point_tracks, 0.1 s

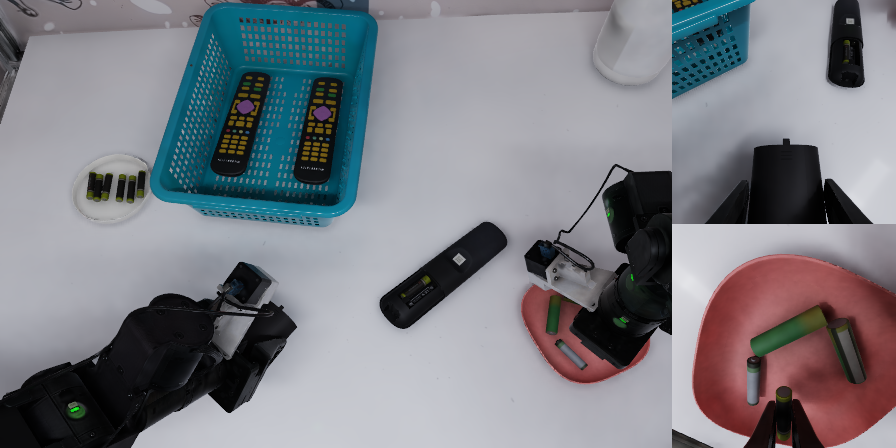R 308 135 694, 4 48 88, 70 -64 31, 9. L -88 124 673, 51 -18 84, 76 56 -34, 50. Camera 724, -3 -47 -88
0: (637.9, 301.0, 0.588)
1: (589.0, 346.3, 0.689)
2: (603.0, 329.0, 0.698)
10: (183.1, 373.0, 0.572)
11: (281.2, 351.1, 0.661)
12: (237.8, 313.2, 0.684)

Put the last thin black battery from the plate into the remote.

0: (626.1, 276.9, 0.565)
1: (574.9, 326.1, 0.666)
2: (581.4, 312.1, 0.674)
10: (183.1, 373.1, 0.572)
11: (280.1, 350.4, 0.662)
12: (238.7, 314.2, 0.684)
